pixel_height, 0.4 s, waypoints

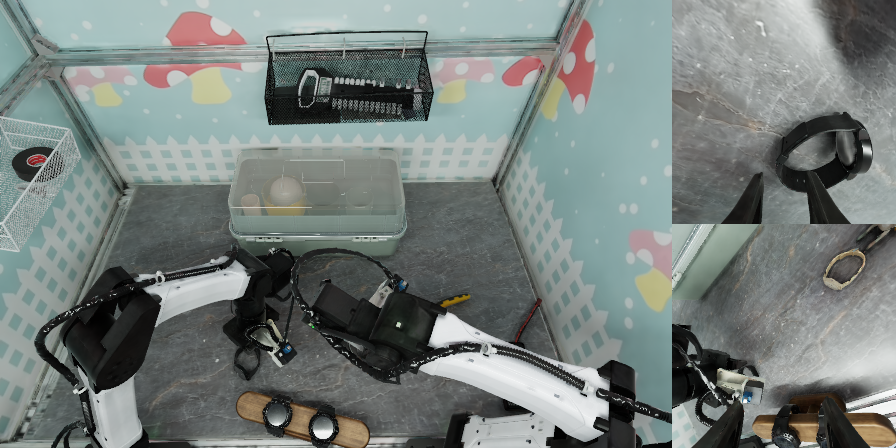R 23 663 287, -16 87 46, 77 40 -50, 56. L -183 847 341, -11 98 -16, -63 -19 -76, 31. Camera 886, 0 78 62, 100 0 0

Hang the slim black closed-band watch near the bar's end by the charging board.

R350333223500500500501 L254346020502502500499
